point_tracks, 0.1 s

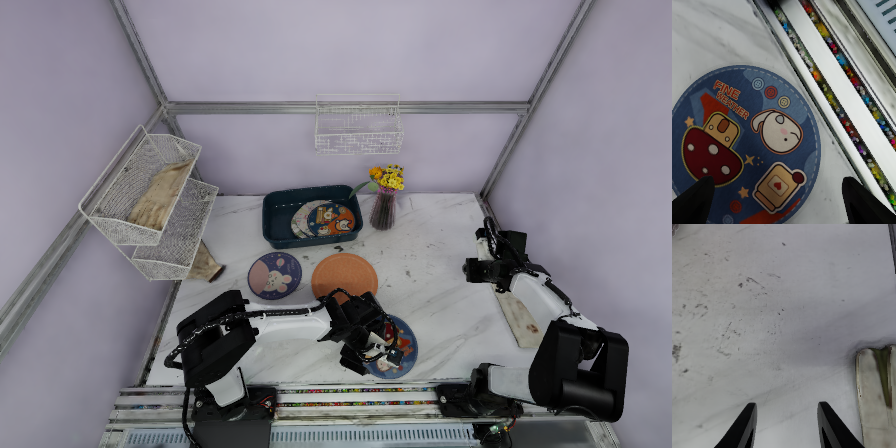R 406 133 886, -2 10 99, 100 -2 2, 42. L 98 339 781, 48 65 59, -49 75 -44, 87. Camera 877, 0 -64 -77
0: (494.8, 271.1, 0.766)
1: (462.3, 269.0, 0.885)
2: (483.2, 268.6, 0.886)
10: (353.1, 333.6, 0.710)
11: (364.3, 373.5, 0.757)
12: (381.9, 334.9, 0.804)

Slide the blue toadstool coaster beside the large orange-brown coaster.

0: (494.8, 271.1, 0.766)
1: (462.5, 269.0, 0.885)
2: (483.0, 268.6, 0.886)
10: (355.9, 336.0, 0.707)
11: (367.2, 375.7, 0.754)
12: (386.0, 337.3, 0.798)
